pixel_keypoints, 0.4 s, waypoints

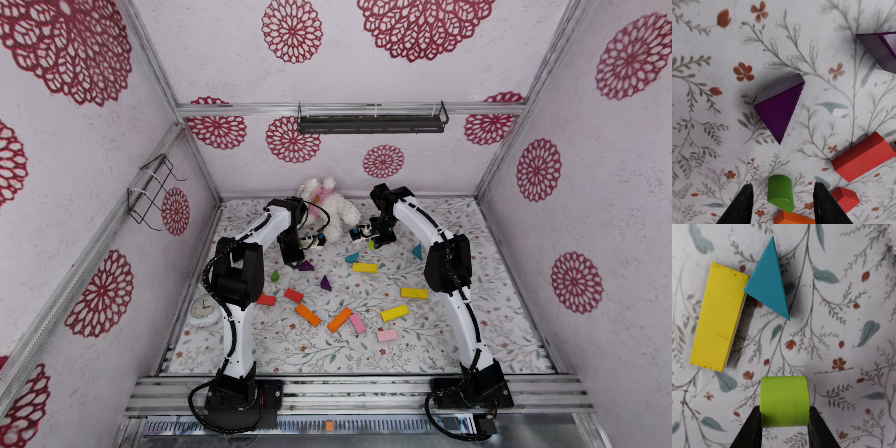R 143 67 1000, -17 59 79, -25 -80 55, 29. L -146 127 953, -1 68 74, 32 70 -64, 43. Camera 887, -1 -64 -77

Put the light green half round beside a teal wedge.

R577512448565549455562534452 L434530474447566491435556470
